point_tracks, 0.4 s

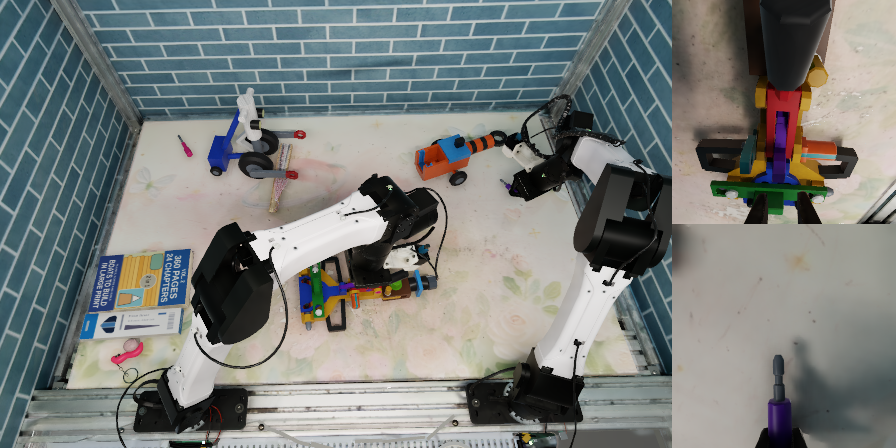R 426 -79 981, -21 23 95, 88 -38 29, 11. L 43 102 792, -15 51 85, 19 86 -48, 18. Camera 833, -1 -51 -86
0: (551.2, 173.0, 0.867)
1: (510.5, 193.0, 0.977)
2: (520.3, 188.3, 0.986)
10: (372.3, 248.5, 0.690)
11: (360.5, 286.7, 0.782)
12: (356.3, 268.3, 0.801)

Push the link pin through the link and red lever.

0: (545.2, 168.1, 0.822)
1: (501.8, 183.6, 0.933)
2: (508.7, 181.4, 0.939)
10: (367.7, 255.7, 0.677)
11: (359.6, 291.6, 0.773)
12: (351.3, 273.9, 0.788)
